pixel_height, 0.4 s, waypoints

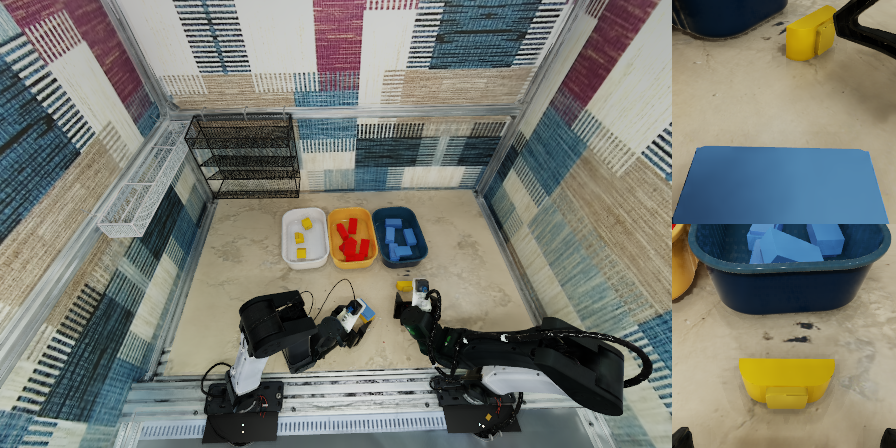R 225 821 373, 0 43 90, 100 -2 1, 82. L 65 862 329, 69 37 62, 67 0 -74, 63. Camera 881, -1 78 63, 100 1 0

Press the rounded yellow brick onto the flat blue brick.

R409291032500498502501 L360316019500500500498
